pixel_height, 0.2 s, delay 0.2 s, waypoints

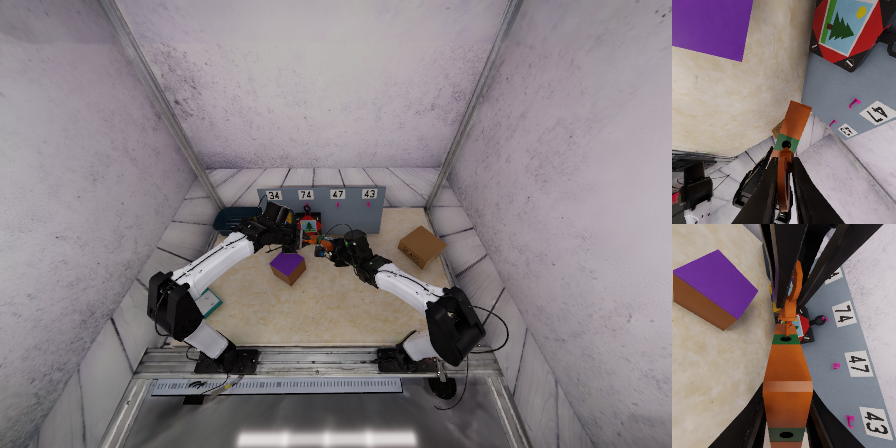R -20 686 491, -56 48 68, 17 -73 66, 30. L -113 663 494, 57 73 38, 4 -49 87, 12. Camera 893, 0 75 66, 100 0 0

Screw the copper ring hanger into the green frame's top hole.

R332246208500501501470 L307242227499500500488
